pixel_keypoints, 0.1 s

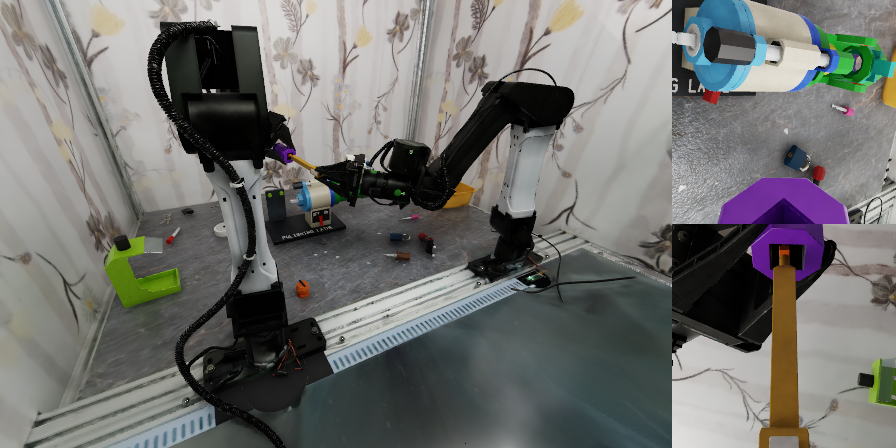R -32 -112 601, -98 -20 5, -13 80 59, 16. L -119 -169 665, 49 41 77, 60 -80 5, 35. Camera 430, 0 -88 -48

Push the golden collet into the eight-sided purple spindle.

R539440500486419508485431492 L417346492456392491451401494
